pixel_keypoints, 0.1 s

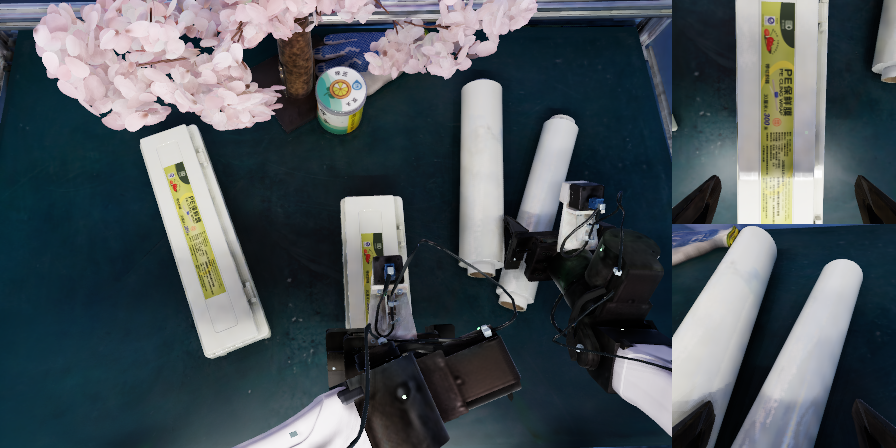R 306 -1 751, -10 -60 79, 99 -6 8, 96. L 63 142 622, 2 -10 100, 100 -5 -3, 97. Camera 769, 0 -30 -95

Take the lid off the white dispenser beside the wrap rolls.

L563736503595678508501684498
